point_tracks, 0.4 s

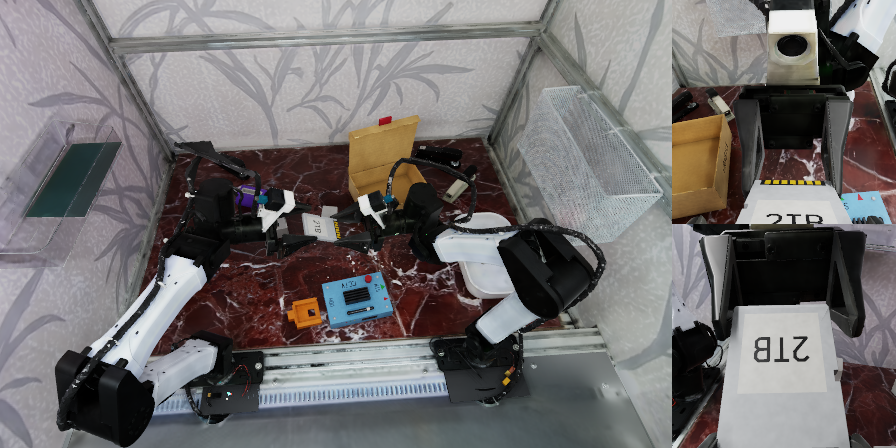R 4 14 754, -98 13 -12, -17 -86 48, 56. L -58 0 714, 96 -7 28, 20 87 -45, 71. Camera 872, -2 -57 -82
0: (391.1, 223.2, 0.768)
1: (340.7, 245.9, 0.736)
2: (334.7, 215.5, 0.772)
10: (247.7, 228.3, 0.680)
11: (311.6, 243.7, 0.693)
12: (304.4, 205.2, 0.734)

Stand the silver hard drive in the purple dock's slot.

0: (391.3, 223.1, 0.768)
1: (339.2, 237.3, 0.745)
2: (336.5, 223.7, 0.762)
10: (248.2, 229.0, 0.681)
11: (309.6, 232.1, 0.707)
12: (306.9, 217.6, 0.722)
